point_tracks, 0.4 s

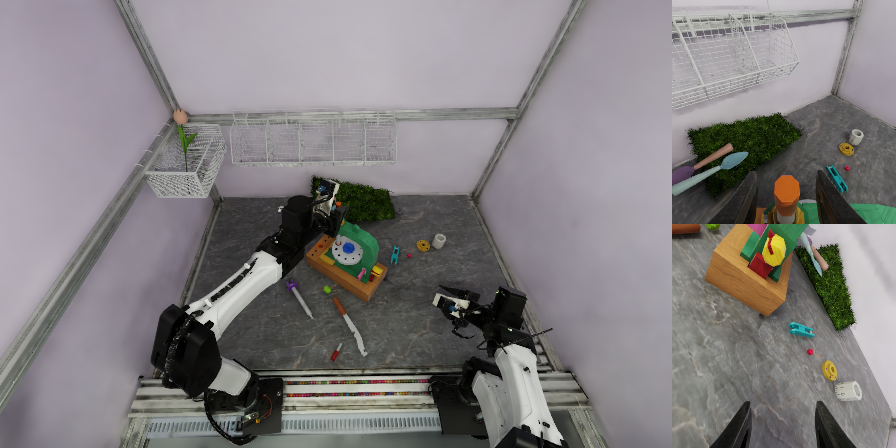R 310 211 813, -56 -26 79, 37 -93 -4, 42. L 7 -49 771, 56 -47 69, 82 44 -37, 39. Camera 888, 0 -63 -78
0: (480.3, 316.5, 0.718)
1: (436.8, 305.0, 0.814)
2: (444.9, 285.7, 0.812)
10: (312.2, 226.9, 0.689)
11: (347.4, 211.1, 0.760)
12: (330.0, 202.4, 0.782)

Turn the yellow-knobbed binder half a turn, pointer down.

0: (469.8, 304.2, 0.732)
1: (424.6, 295.6, 0.812)
2: (434.4, 277.6, 0.826)
10: (312.2, 226.9, 0.689)
11: (347.5, 211.2, 0.760)
12: (329.8, 202.3, 0.782)
